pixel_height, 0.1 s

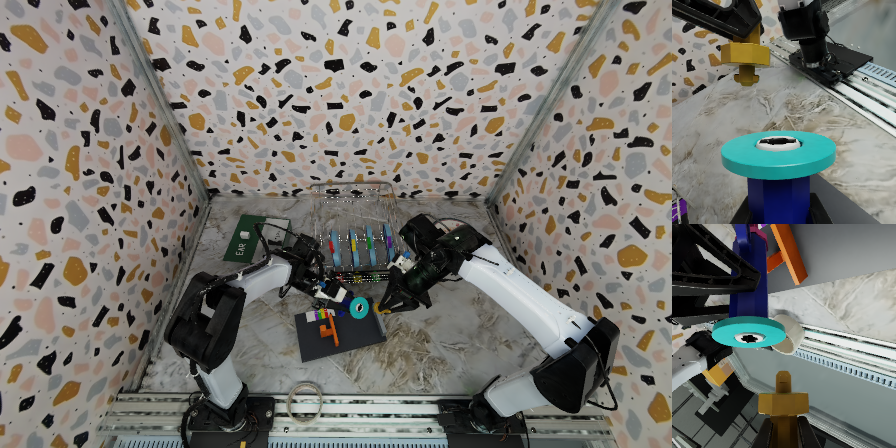R 123 638 289, -59 77 -25, 81 54 -22, 13. L 48 709 327, 89 29 -36, -44 30 -84, 28. Camera 870, 1 77 64, 100 -2 0

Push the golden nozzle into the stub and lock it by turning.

R373308229495494506487 L350305161500500500488
